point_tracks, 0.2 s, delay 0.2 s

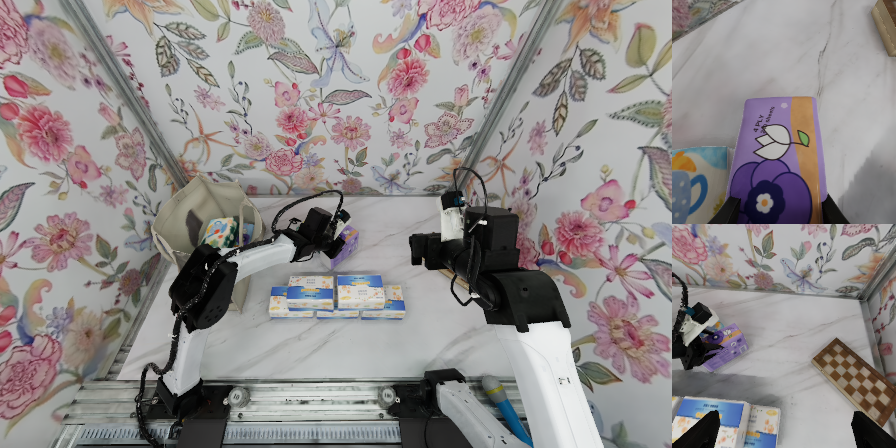R 218 34 564, -8 -24 97, 100 -7 6, 94. L 13 60 861, 53 5 85, 68 56 -46, 44. Camera 793, 0 -64 -77
0: (463.3, 259.2, 0.447)
1: (408.2, 241.2, 0.560)
2: (457.4, 237.4, 0.567)
10: (319.3, 241.7, 0.760)
11: (346.5, 247.1, 0.846)
12: (333.6, 236.0, 0.876)

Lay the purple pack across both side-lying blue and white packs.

0: (463.3, 259.2, 0.447)
1: (407.9, 241.2, 0.560)
2: (457.6, 237.3, 0.567)
10: (323.3, 246.1, 0.673)
11: (349.3, 244.6, 0.771)
12: (340.1, 228.5, 0.778)
